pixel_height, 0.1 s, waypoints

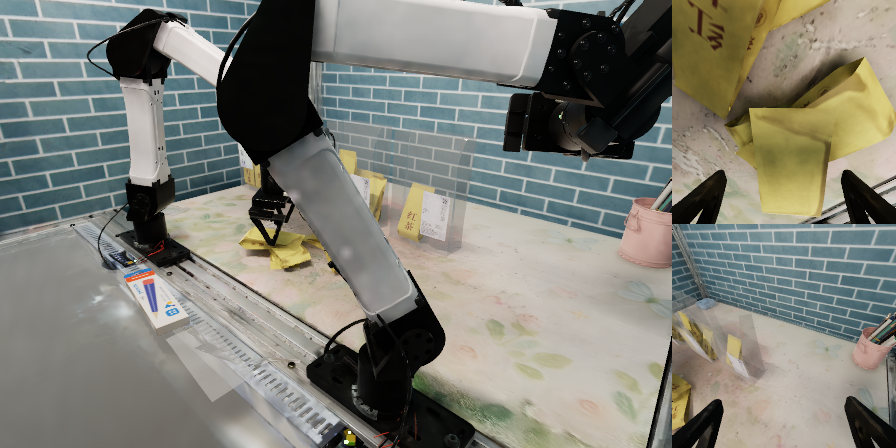R 283 90 528, 21 27 94, 97 2 -23, 92. L -118 320 744, -3 99 13, -18 12 -98, 89. Camera 377, 0 39 92, 100 0 0

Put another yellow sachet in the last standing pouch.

R554133287500501500501 L274233047501501511500
